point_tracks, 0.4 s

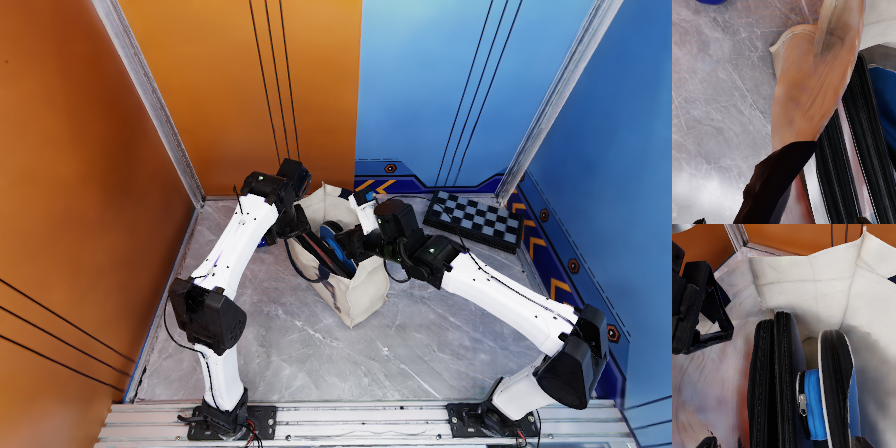R 31 23 756, -59 -16 79, 79 -32 52, 62. L -123 27 823, -3 37 93, 92 -35 17, 60. Camera 879, -1 -65 -76
0: (384.9, 244.1, 0.661)
1: (335.3, 239.6, 0.734)
2: (361.9, 228.0, 0.777)
10: (282.7, 216.1, 0.712)
11: (303.0, 228.9, 0.830)
12: (273.6, 239.9, 0.817)

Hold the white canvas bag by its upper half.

0: (384.9, 244.1, 0.661)
1: (335.5, 239.5, 0.734)
2: (361.8, 228.0, 0.777)
10: (282.6, 216.7, 0.714)
11: (302.8, 229.8, 0.832)
12: (273.4, 240.6, 0.818)
